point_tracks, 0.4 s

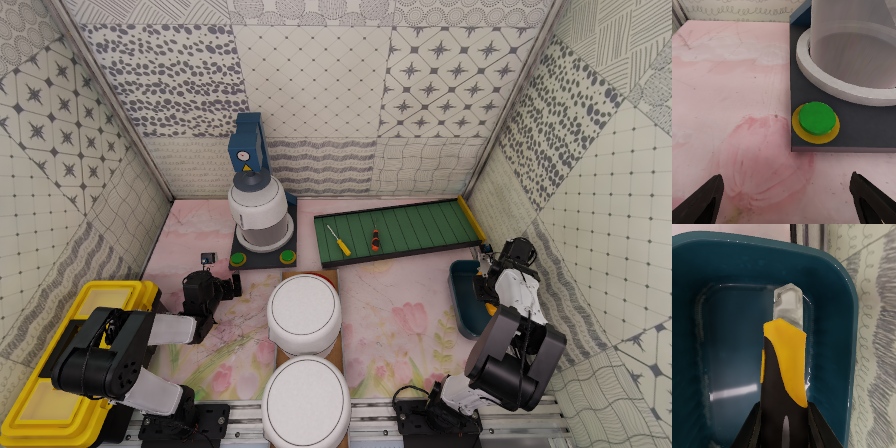R 434 190 876, 24 33 91, 97 -13 -21, 32. L -350 157 941, -9 -37 93, 100 -6 7, 92. Camera 889, 1 -63 -77
0: (498.5, 284.2, 0.767)
1: (478.5, 291.6, 0.881)
2: (498.2, 290.0, 0.871)
10: (210.0, 298.6, 0.830)
11: (240.1, 274.1, 0.945)
12: (202.7, 276.7, 0.937)

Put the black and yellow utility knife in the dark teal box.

0: (498.6, 301.5, 0.789)
1: (487.7, 302.5, 0.902)
2: (495.1, 301.8, 0.897)
